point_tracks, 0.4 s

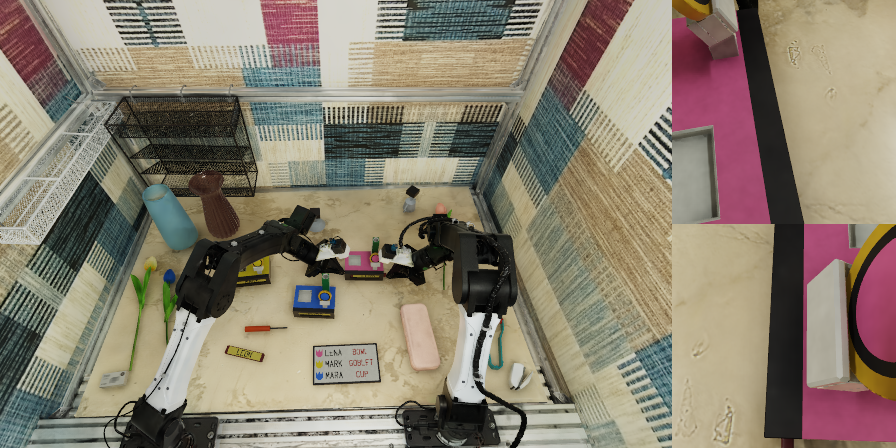R 157 147 981, -69 46 56, 1 -77 64, 0. L 12 135 985, 80 50 33, -22 76 -61, 0. Camera 887, -1 -62 -78
0: (426.0, 258.4, 0.913)
1: (391.4, 278.4, 0.975)
2: (390.7, 272.3, 0.988)
10: (305.4, 251.4, 0.944)
11: (339.4, 274.1, 0.979)
12: (340.8, 268.2, 0.991)

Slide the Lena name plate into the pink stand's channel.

0: (420.6, 257.7, 0.913)
1: (385.8, 277.2, 0.975)
2: (385.2, 271.1, 0.987)
10: (308.2, 251.2, 0.945)
11: (342.0, 273.8, 0.980)
12: (343.4, 267.9, 0.992)
